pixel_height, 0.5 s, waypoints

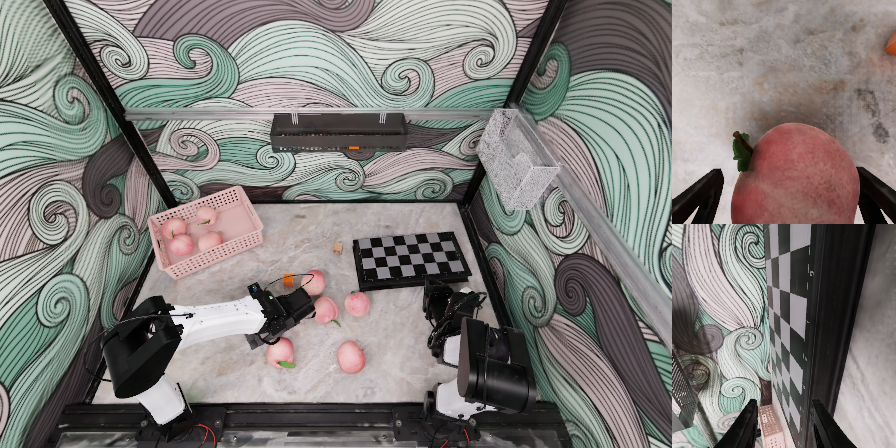R 268 819 463, -9 33 94, 3 95 -32, 37. L -188 860 359, -25 89 37, 84 1 54, 94. Camera 902, 0 76 65, 100 0 0

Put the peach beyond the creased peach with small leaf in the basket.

R428284083500500500499 L272324035501502500488
